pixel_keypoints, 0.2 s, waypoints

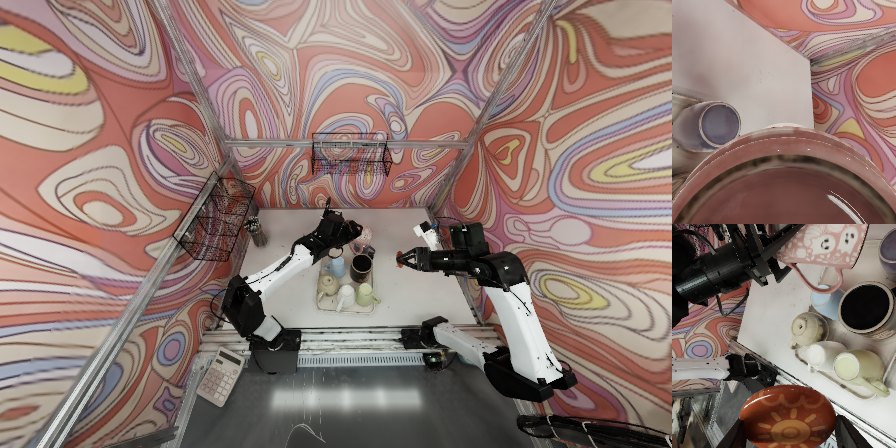R 216 115 598, -75 12 65, 66 22 72, 52. L 71 37 787, 60 -15 79, 64 -51 -58, 87. Camera 903, 1 -63 -77

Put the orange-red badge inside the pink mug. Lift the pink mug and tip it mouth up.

R611553481565550500569551453 L500518470524500476513511454
